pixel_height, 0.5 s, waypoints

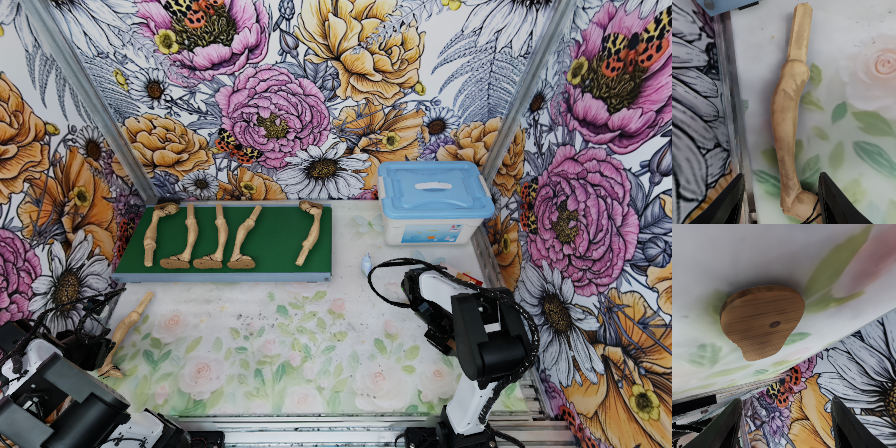R 319 844 320, 65 72 -25, 65 -36 67, 63. L -583 819 311, -8 85 53, 97 19 -15, 54. Camera 901, 0 76 65, 100 0 0

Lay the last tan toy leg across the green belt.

R460344064495502540501 L100343081500500500501
